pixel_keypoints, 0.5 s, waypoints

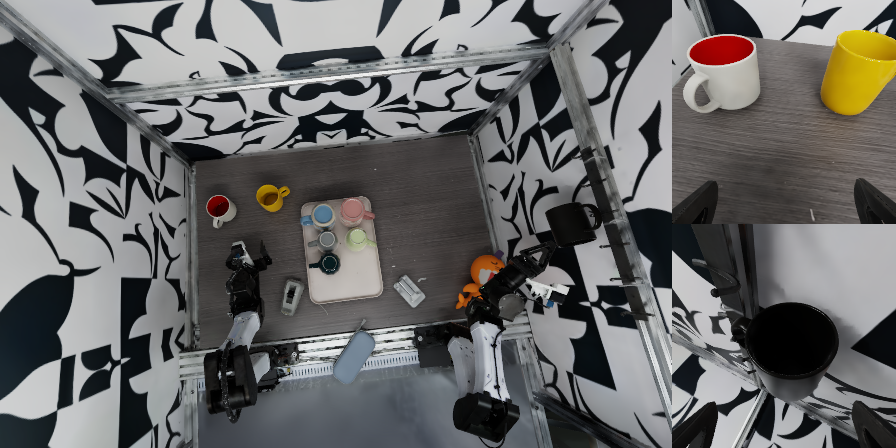R 548 65 755, 70 -69 -17, 45 24 86, 94. L -304 81 1013, -20 -78 59, 97 -24 1, 94. Camera 1088, 1 -19 -98

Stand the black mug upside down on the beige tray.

R693553493736498493725513494
